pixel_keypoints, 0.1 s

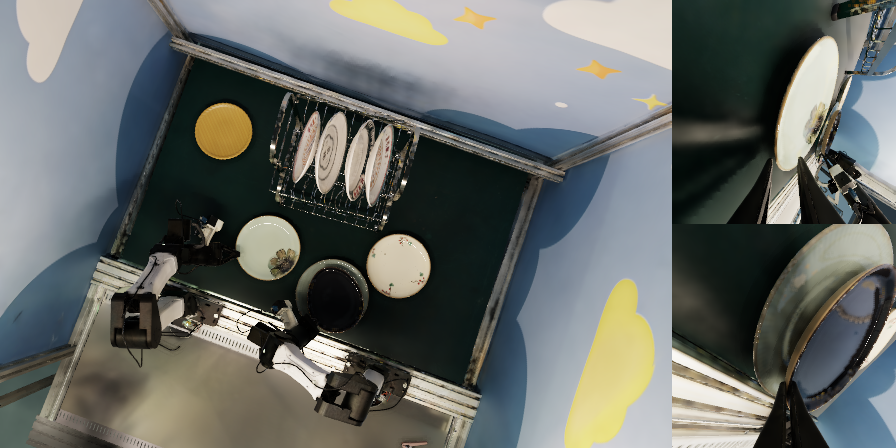R -66 294 1390, 40 -20 89, 63 -64 -43, 6. L -312 94 1419, 79 6 61, 61 -10 -78, 26. Camera 1457, 0 -7 -100

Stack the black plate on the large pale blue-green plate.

R457669511470649513479639510 L366539510407537512401539507
